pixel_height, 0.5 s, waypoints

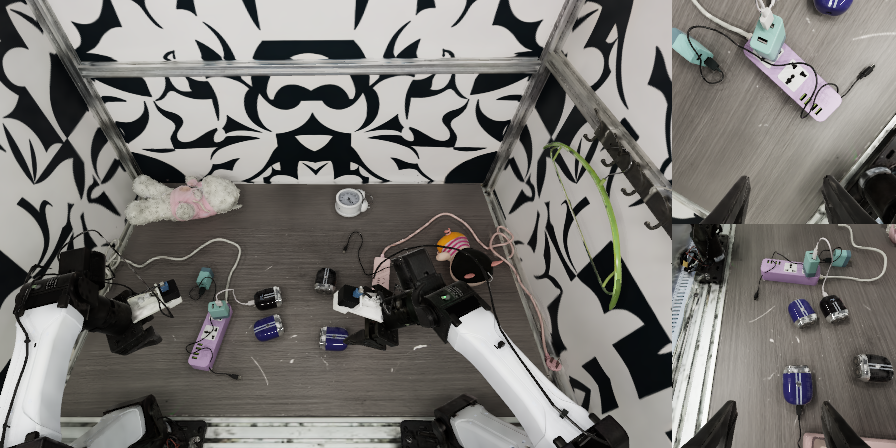R 32 698 306, -75 66 7, 5 -5 100, 62. L -380 732 310, 22 95 21, 54 6 -84, 49. Camera 891, 0 78 63, 100 0 0

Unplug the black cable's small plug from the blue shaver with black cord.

R362328189493504491499 L147324174503497497501
